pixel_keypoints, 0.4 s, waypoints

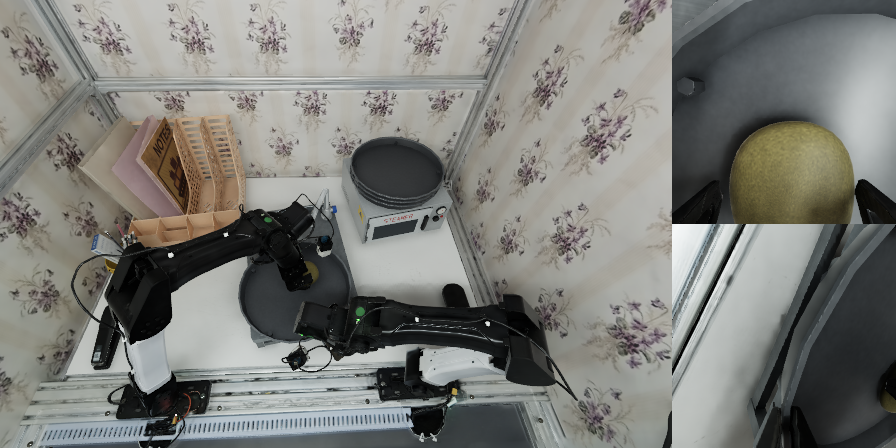R -21 254 734, -25 30 92, -54 -84 12, 5. L -97 131 835, 23 53 82, 39 72 -57, 86. Camera 844, 2 -62 -78

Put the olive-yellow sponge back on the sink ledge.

R505661500493664501490654499 L448542500469587514461557487
